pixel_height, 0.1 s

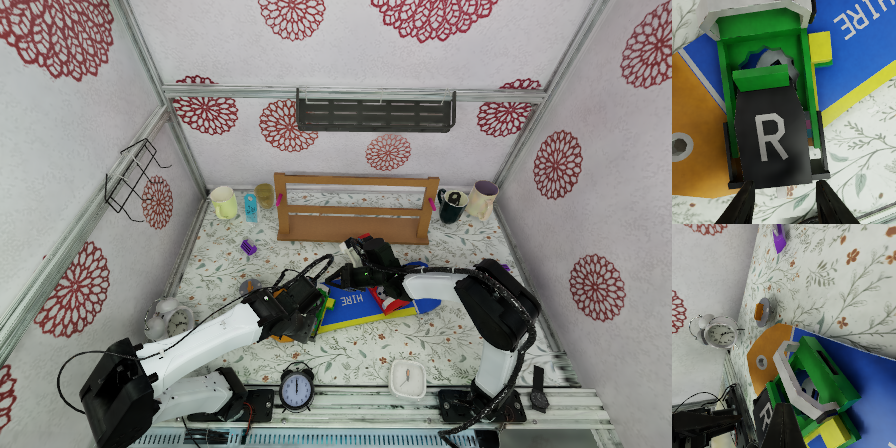R -9 777 438, -87 47 14, 50 82 29, 0. L -85 786 313, 15 94 30, 91 -2 -40, 43. Camera 876, 1 77 64, 100 -1 0

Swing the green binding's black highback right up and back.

R331282095500500499500 L305314101492506507508
